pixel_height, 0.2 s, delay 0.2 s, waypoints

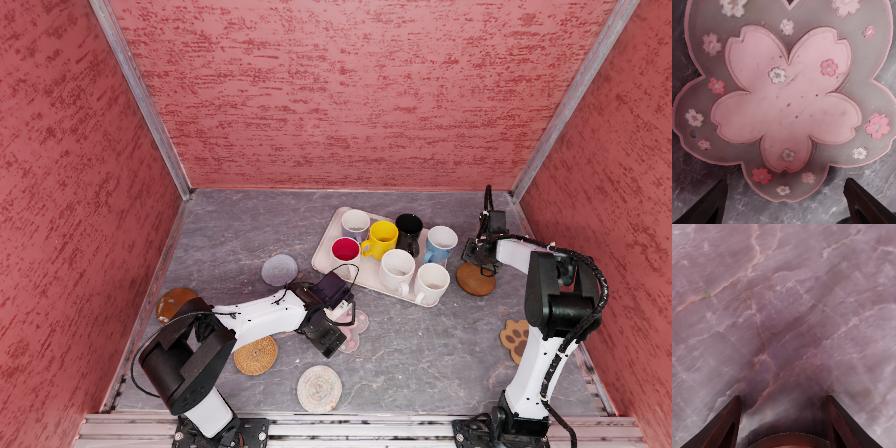R 437 867 582, 19 88 45, 90 2 -43, 62. L -28 858 338, 13 98 13, 72 0 -70, 85. Camera 883, 1 77 63, 100 -1 0

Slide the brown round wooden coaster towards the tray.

R473270012501476497506 L312340046497501502501
